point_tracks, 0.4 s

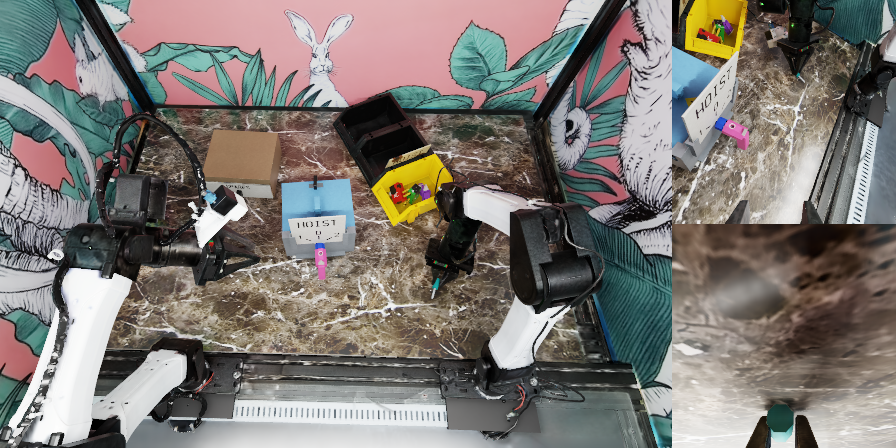R 235 131 900, -16 76 63, 93 33 -16, 12. L -148 49 661, 81 10 57, 39 62 -67, 29. Camera 875, 0 -47 -88
0: (456.1, 242.7, 0.825)
1: (431.1, 278.1, 0.903)
2: (444.5, 283.0, 0.898)
10: (174.6, 247.6, 0.593)
11: (252.5, 262.6, 0.645)
12: (245.4, 243.0, 0.678)

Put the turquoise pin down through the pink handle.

0: (461.1, 234.7, 0.777)
1: (437.2, 272.2, 0.858)
2: (446.1, 275.3, 0.855)
10: (174.7, 247.7, 0.593)
11: (252.5, 262.7, 0.645)
12: (245.4, 243.0, 0.678)
